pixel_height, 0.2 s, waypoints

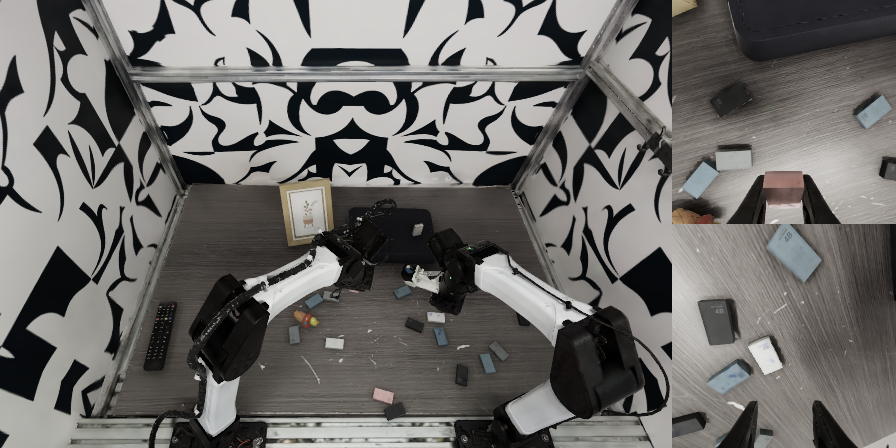R 272 809 399, 5 99 16, 43 -17 89, 36. L 57 798 449, 15 93 33, 97 -7 -23, 23. Camera 900, 1 79 62, 100 -1 0

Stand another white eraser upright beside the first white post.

R443306083489485489499 L364258143535508488489
